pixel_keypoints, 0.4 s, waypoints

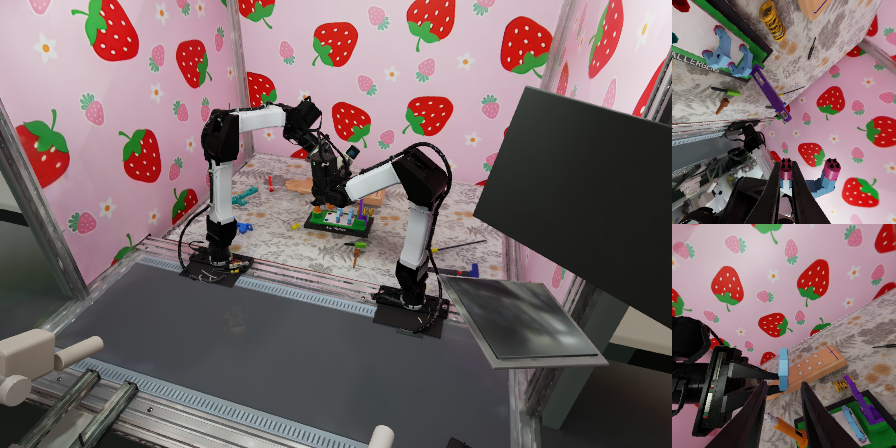R 16 -188 1315, 31 -52 80, 77 63 11, 37. L 0 -196 1380, 77 63 11, 61 -78 15, 12. Camera 872, 0 -82 -58

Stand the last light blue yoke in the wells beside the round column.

R495431510497397509513417511 L472376500502408500498415501
